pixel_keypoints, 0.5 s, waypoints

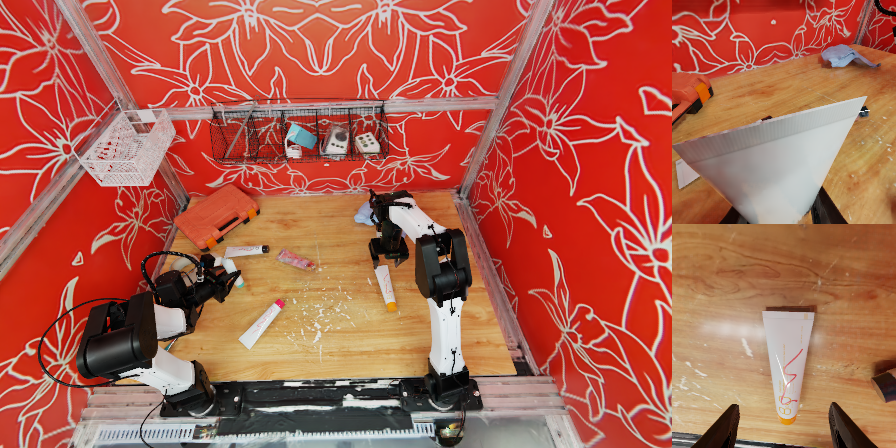R 156 128 934, -2 77 64, 99 -6 10, 65. L -317 145 915, 56 -45 70, 82 42 -40, 37. Camera 888, -3 -64 -77

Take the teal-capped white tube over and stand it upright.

R553524510536570502565565500 L364609513400575520396571503
